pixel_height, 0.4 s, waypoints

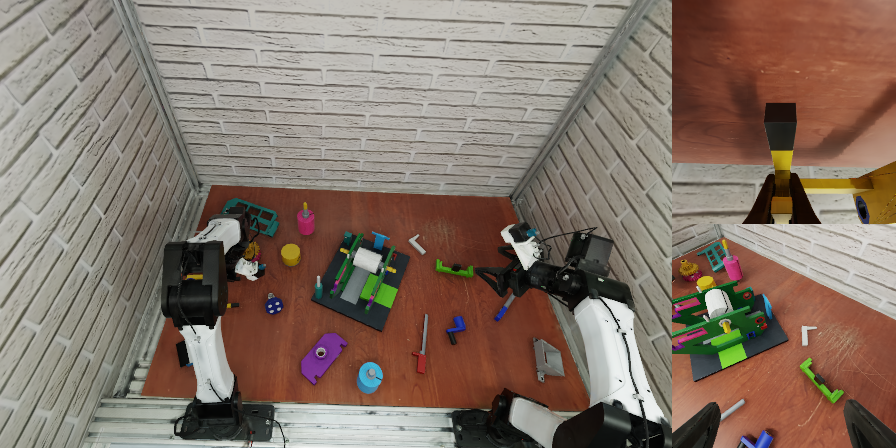R 384 654 409, -54 54 65, 77 1 64, 89. L -310 857 464, -49 87 -7, 13 -1 -99, 10. Camera 905, 3 79 61, 100 -4 0

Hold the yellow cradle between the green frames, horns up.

R493261251500500500501 L215276054501500500490
